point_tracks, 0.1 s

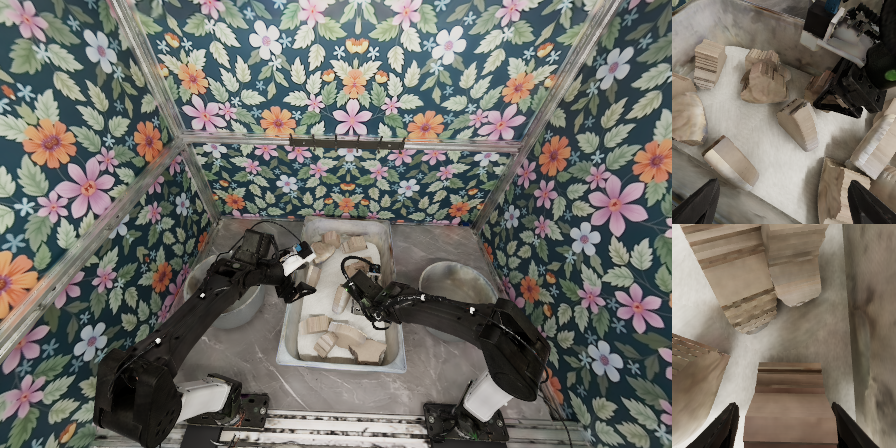R 99 249 834, -3 24 97, 99 14 0, 60. L -85 152 748, 71 23 66, 39 65 -65, 85. Camera 865, 1 -69 -72
0: (373.9, 305.6, 0.717)
1: (354.8, 301.5, 0.834)
2: (380.1, 305.2, 0.834)
10: (268.5, 273.4, 0.669)
11: (312.2, 293.3, 0.714)
12: (300.4, 264.1, 0.782)

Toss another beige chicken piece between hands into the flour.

0: (373.9, 305.6, 0.717)
1: (354.6, 301.6, 0.834)
2: (380.2, 305.3, 0.834)
10: (268.5, 273.4, 0.669)
11: (312.3, 293.5, 0.714)
12: (300.3, 263.9, 0.783)
